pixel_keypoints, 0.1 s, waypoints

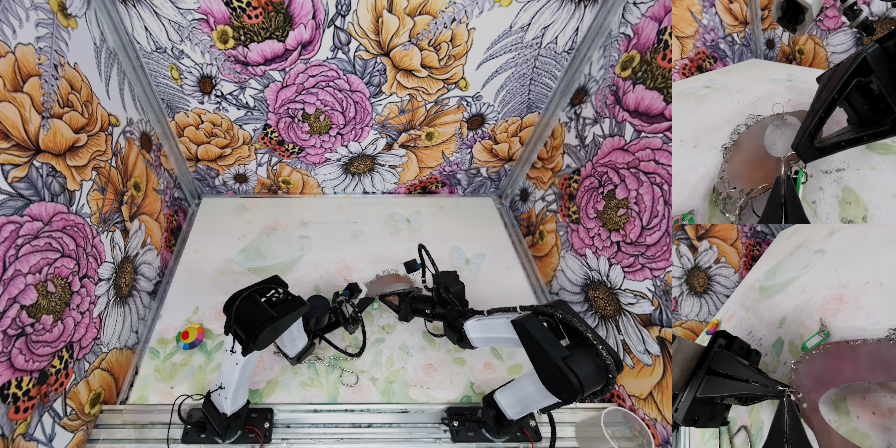R 129 199 881, -84 -6 54, 54 -7 84, 1. L 90 209 896, 85 -28 44, 51 65 -56, 2. Camera 886, 0 -65 -76

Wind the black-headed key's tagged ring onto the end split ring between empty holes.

R593623505547610505549609497 L495640501534617503532612498
